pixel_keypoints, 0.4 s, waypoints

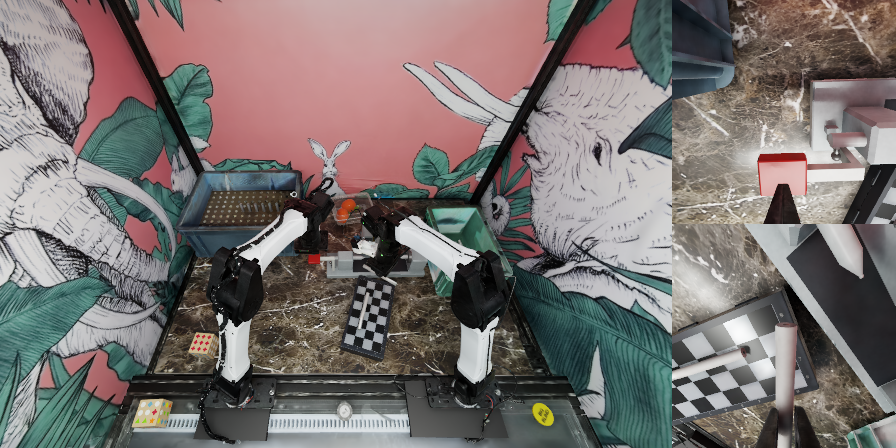R 139 153 858, -4 67 74, 63 -56 54, 11. L -73 90 892, 1 49 87, 100 0 -1, 0. Camera 879, 0 -64 -77

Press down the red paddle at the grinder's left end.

R551569449541597471547594456 L475517503481544500475544499
